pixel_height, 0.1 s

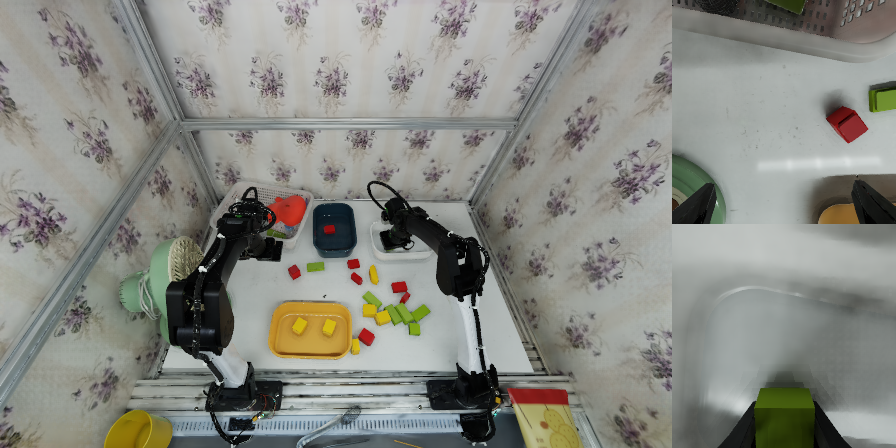R 219 870 621, -6 97 25, 97 0 25, 31. L -227 748 489, 1 97 26, 100 0 -4, 89. Camera 889, 1 77 64, 100 -1 0

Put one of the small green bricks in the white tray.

R390246019500500500512 L263257141500500500500
